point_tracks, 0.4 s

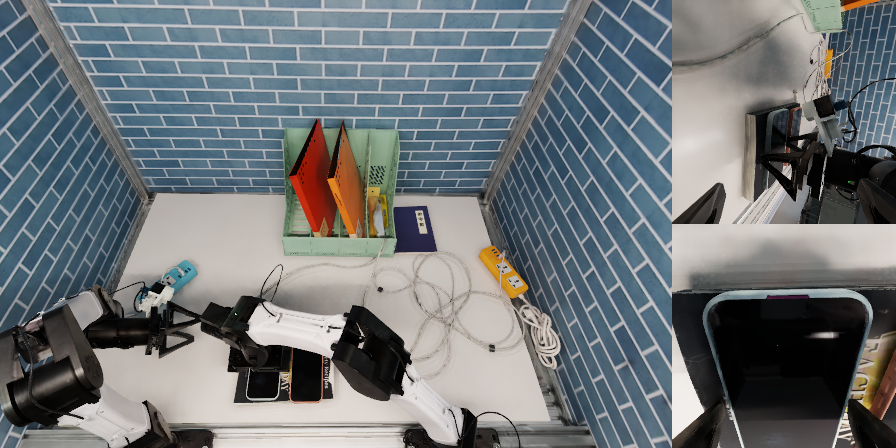R -168 331 844, 0 65 76, 100 0 1, 86. L -326 237 814, 87 10 49, 43 -66 -62, 90. Camera 905, 1 -63 -77
0: (255.7, 345.6, 0.752)
1: (241.5, 365.7, 0.844)
2: (287.0, 365.6, 0.844)
10: (130.6, 332.0, 0.755)
11: (196.0, 317.3, 0.780)
12: (187.5, 340.4, 0.848)

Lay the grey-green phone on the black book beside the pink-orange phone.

0: (266.8, 323.7, 0.701)
1: (250.6, 347.7, 0.793)
2: (299.1, 347.4, 0.793)
10: (130.6, 331.9, 0.755)
11: (196.0, 317.1, 0.780)
12: (187.5, 340.3, 0.848)
